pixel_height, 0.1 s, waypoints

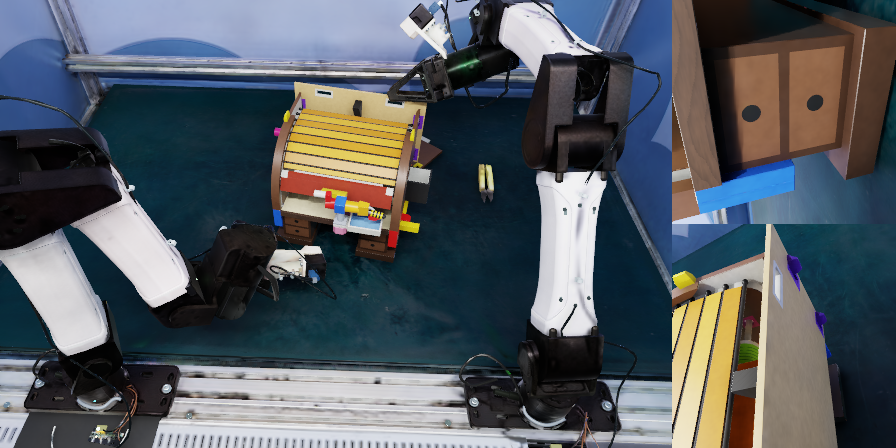R 104 475 738, -91 42 4, 22 40 89, 30. L -114 623 554, 19 31 93, -9 95 -29, 0. Camera 686, 0 74 68, 100 0 0

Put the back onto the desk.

R405088204508503494499 L267232062500500500500
